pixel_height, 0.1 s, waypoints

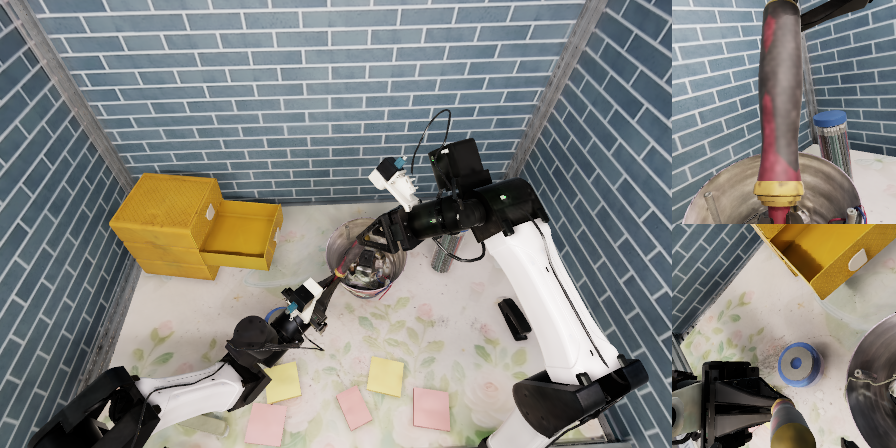R 59 491 390, -78 59 20, 54 47 70, 52. L -10 602 362, 69 -20 70, 72 21 -66, 8. Camera 861, -1 76 65, 100 1 0

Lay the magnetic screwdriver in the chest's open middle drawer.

R393239382504499503501 L322285255494493499492
